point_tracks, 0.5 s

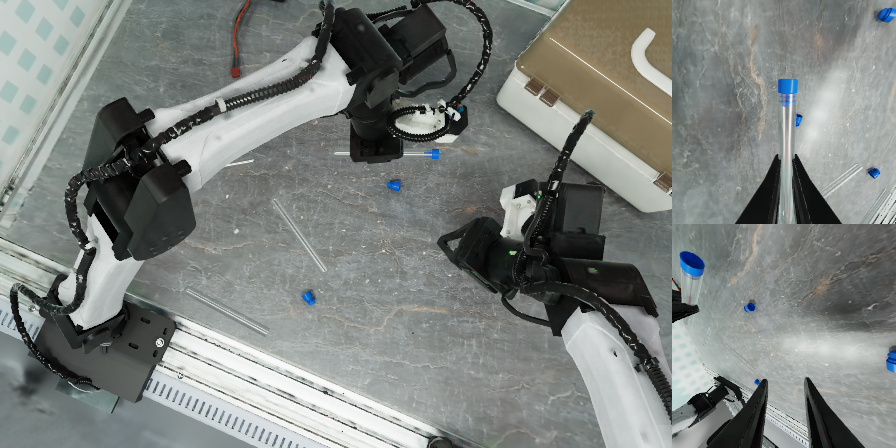R 169 34 668, -43 -12 90, 72 55 42, 34. L 71 -106 694, 24 31 92, -3 95 -32, 13. Camera 751, 0 -17 -99
0: (521.7, 265.1, 0.560)
1: (443.5, 238.2, 0.657)
2: (467.0, 258.4, 0.679)
10: (370.6, 107.4, 0.583)
11: (384.5, 162.0, 0.688)
12: (384.5, 141.5, 0.699)

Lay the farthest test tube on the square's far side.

0: (538.2, 277.2, 0.568)
1: (473.7, 274.5, 0.683)
2: (507.5, 285.6, 0.688)
10: (389.3, 108.7, 0.627)
11: (393.6, 146.3, 0.741)
12: (397.3, 134.5, 0.744)
